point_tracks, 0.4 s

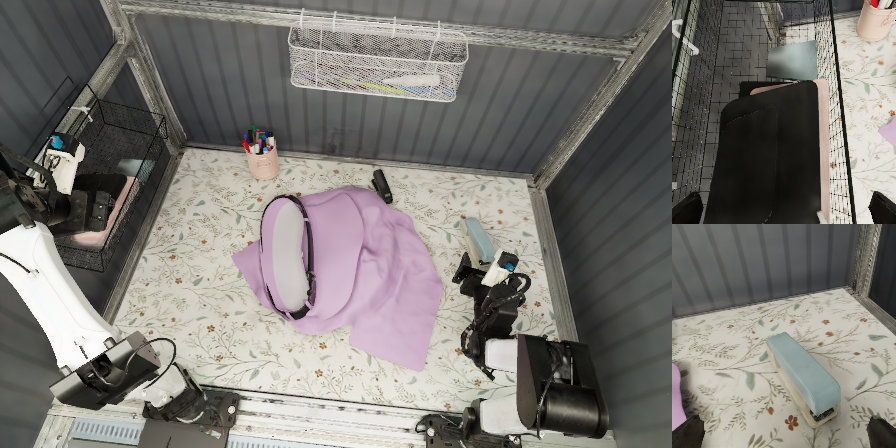R 361 95 959, 22 -67 71, 95 30 -1, 94. L -461 -44 715, -9 -18 98, 97 20 13, 94. Camera 971, 3 -53 -85
0: (487.3, 303.6, 0.874)
1: (462.2, 256.3, 0.959)
2: (507.0, 270.2, 0.958)
10: (38.8, 209.0, 0.598)
11: (114.2, 206.1, 0.722)
12: (48.1, 193.4, 0.708)

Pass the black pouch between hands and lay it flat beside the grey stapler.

10: (31.0, 210.0, 0.596)
11: (109.3, 207.3, 0.720)
12: (44.0, 192.9, 0.707)
